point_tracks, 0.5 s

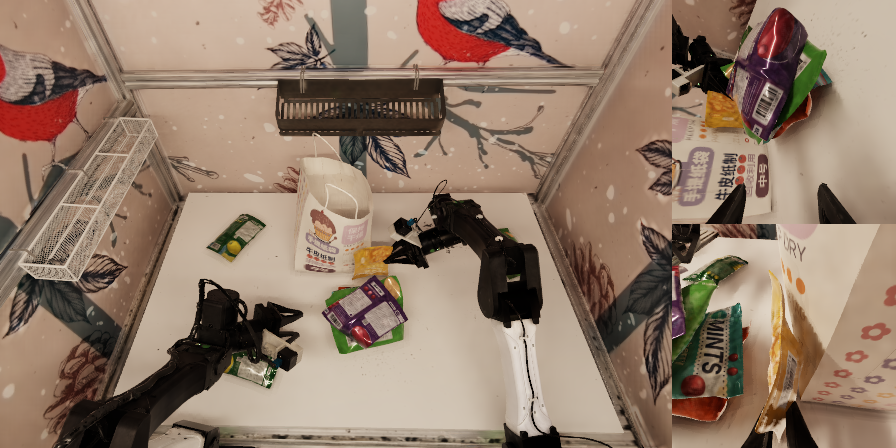R 133 88 997, -88 39 26, -15 -75 64, 12. L -90 222 860, 80 -3 60, -18 94 30, 50. Camera 909, -2 -64 -77
0: (432.4, 240.7, 0.966)
1: (389.4, 263.4, 0.987)
2: (386.6, 253.5, 1.007)
10: (244.2, 335.4, 0.788)
11: (293.1, 337.8, 0.870)
12: (297.8, 310.6, 0.849)

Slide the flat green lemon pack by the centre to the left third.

0: (432.4, 240.6, 0.966)
1: (389.4, 263.2, 0.987)
2: (386.7, 253.7, 1.006)
10: (248.8, 339.0, 0.798)
11: (279.1, 374.2, 0.859)
12: (282.7, 343.2, 0.903)
